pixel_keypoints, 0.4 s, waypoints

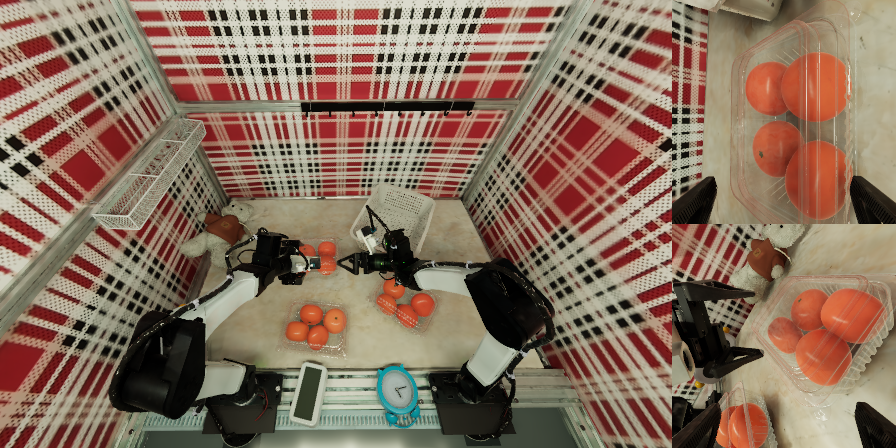R 38 126 768, -90 5 44, 44 5 90, 94. L -117 121 783, 43 -1 90, 6 100 -2, 94. Camera 796, 0 -64 -77

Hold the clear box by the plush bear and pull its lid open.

R543558498501558498514553498 L444552511467569510465520512
